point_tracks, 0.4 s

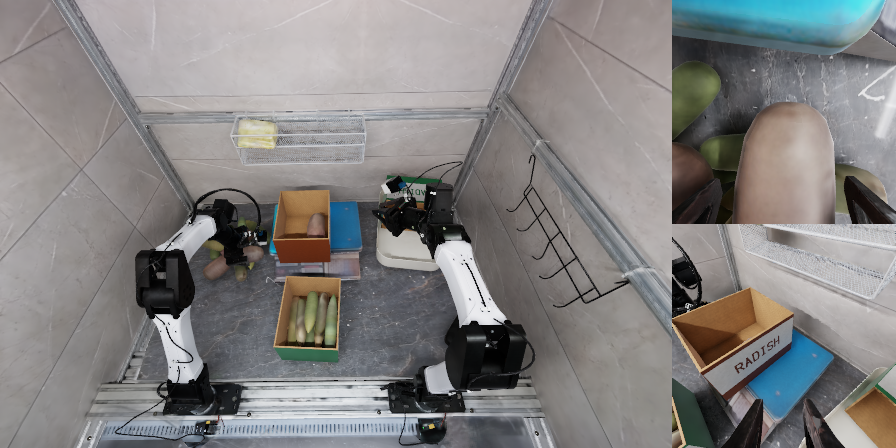R 126 -41 791, -67 -26 70, 69 -58 44, 30. L -326 103 1001, 21 49 85, 19 83 -53, 90. Camera 913, -2 -63 -78
0: (416.8, 220.3, 0.707)
1: (374.6, 214.7, 0.779)
2: (385.5, 204.9, 0.802)
10: (227.7, 237.6, 0.900)
11: (246.0, 266.3, 0.972)
12: (245.5, 239.5, 1.030)

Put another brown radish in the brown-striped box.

0: (416.8, 220.3, 0.707)
1: (374.6, 214.8, 0.779)
2: (385.5, 205.0, 0.802)
10: (230.5, 239.7, 0.914)
11: (248.1, 268.6, 0.983)
12: (247.7, 242.1, 1.044)
